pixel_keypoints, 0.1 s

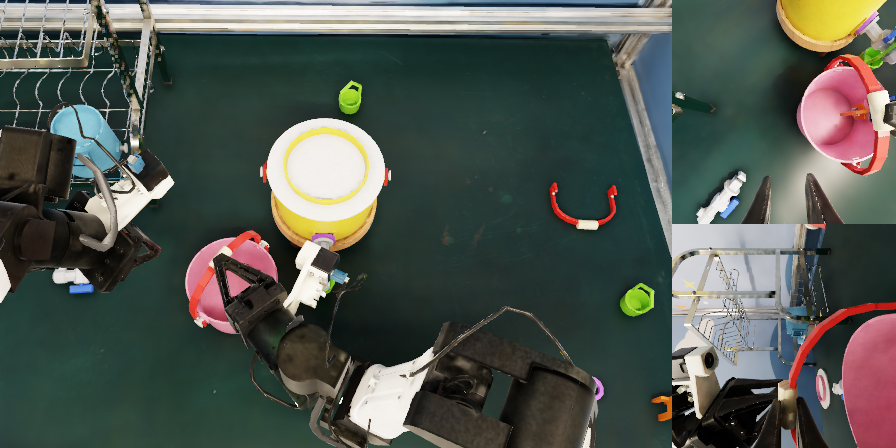R -136 52 774, -62 -71 33, -2 44 90, 12. L -234 25 769, 37 8 93, 71 62 -34, 25. Camera 866, 5 -43 -90

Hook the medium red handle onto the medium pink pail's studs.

R434655475377548511382559495 L233522500320551499296512501
